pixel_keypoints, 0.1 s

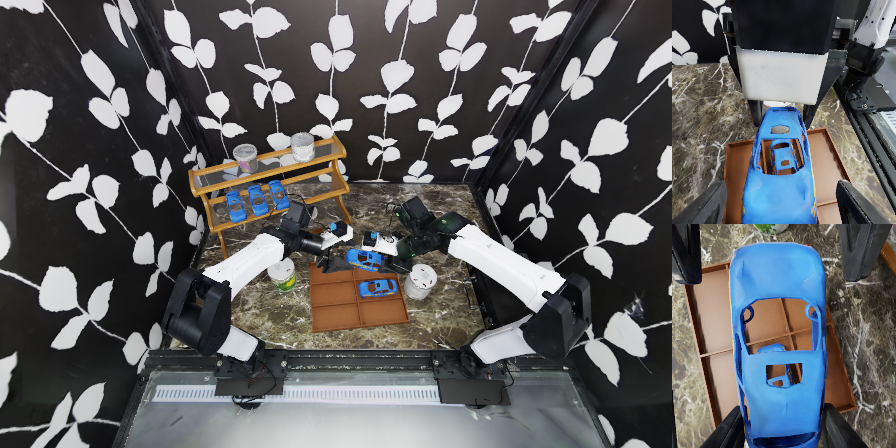R 132 109 782, -50 44 74, 15 -81 57, 49. L 41 87 768, 92 30 26, -9 79 -60, 73. Camera 873, 1 -61 -79

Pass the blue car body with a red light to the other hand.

R576534494545562512545549480 L478531505517571500519525506
